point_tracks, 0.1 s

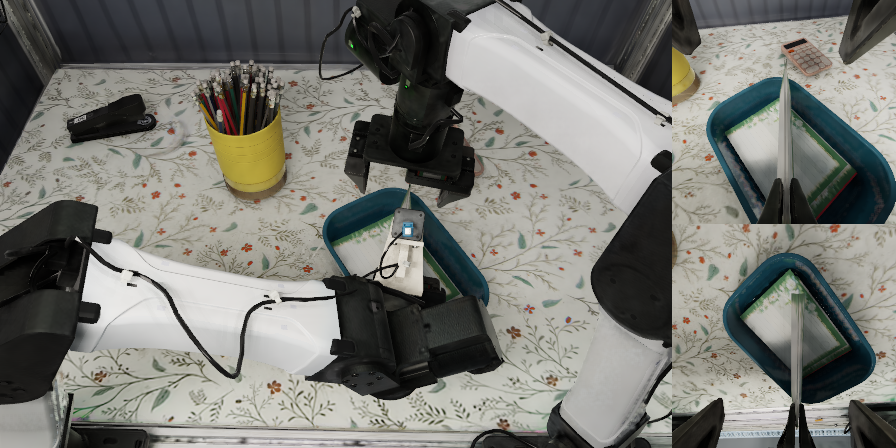R 81 -41 640, -4 53 85, 98 19 -7, 89. L 76 60 648, 16 -40 90, 98 15 -10, 4. Camera 704, -2 -58 -82
0: (420.5, 121.7, 0.538)
1: (358.8, 182.0, 0.644)
2: (447.5, 198.5, 0.637)
10: (392.5, 329.7, 0.539)
11: (407.9, 274.4, 0.646)
12: (388.7, 271.3, 0.649)

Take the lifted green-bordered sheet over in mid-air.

0: (420.3, 125.7, 0.548)
1: (365.7, 192.2, 0.652)
2: (455.3, 203.9, 0.638)
10: (370.0, 342.8, 0.529)
11: (388.4, 284.2, 0.637)
12: (372.0, 281.5, 0.639)
